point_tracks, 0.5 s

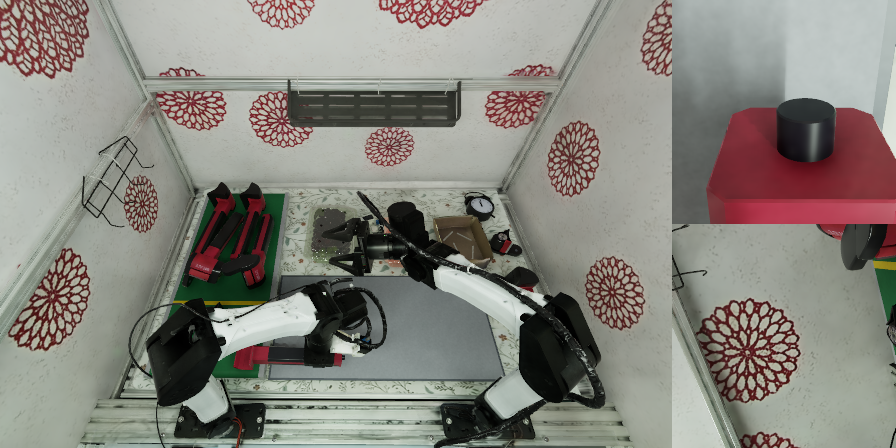R -10 55 760, -95 5 29, 20 84 51, 70. L -40 319 802, -5 68 74, -1 74 -68, 33. Camera 892, -1 -63 -77
0: (384.1, 246.5, 0.725)
1: (327.6, 231.6, 0.738)
2: (335.7, 263.4, 0.783)
10: (320.0, 334.6, 0.714)
11: (318.8, 367.4, 0.784)
12: (319.8, 345.3, 0.820)

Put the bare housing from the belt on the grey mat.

0: (384.0, 246.6, 0.725)
1: (327.6, 231.7, 0.738)
2: (335.6, 263.3, 0.783)
10: (333.2, 334.7, 0.735)
11: (334.3, 356.6, 0.822)
12: (334.4, 348.4, 0.834)
